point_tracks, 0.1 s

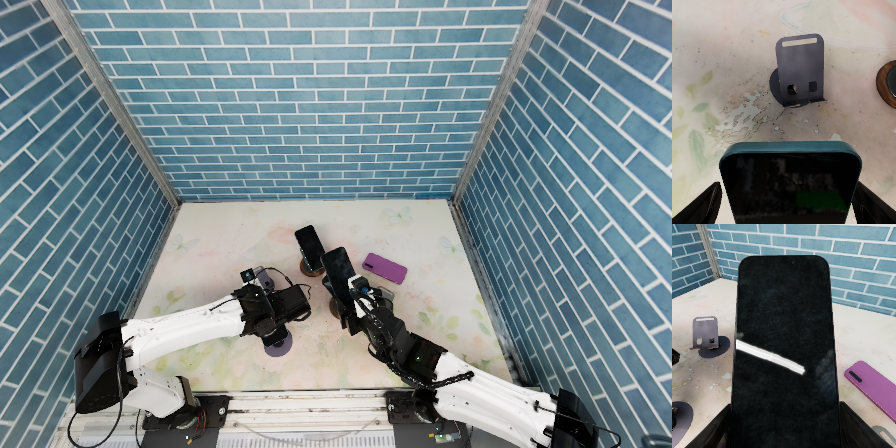R 37 183 761, -45 -45 77, 88 -37 29, 71. L -201 230 801, -27 11 96, 89 -35 29, 92. Camera 884, -1 -65 -76
0: (375.7, 328.0, 0.668)
1: (334.7, 302.5, 0.748)
2: (365.2, 286.9, 0.775)
10: (264.3, 317.0, 0.687)
11: (282.0, 299.6, 0.818)
12: (242.3, 317.6, 0.785)

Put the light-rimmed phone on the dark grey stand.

0: (375.8, 328.0, 0.668)
1: (336.5, 301.6, 0.749)
2: (363.5, 287.8, 0.773)
10: (264.1, 316.3, 0.685)
11: (282.6, 298.3, 0.816)
12: (243.1, 316.9, 0.785)
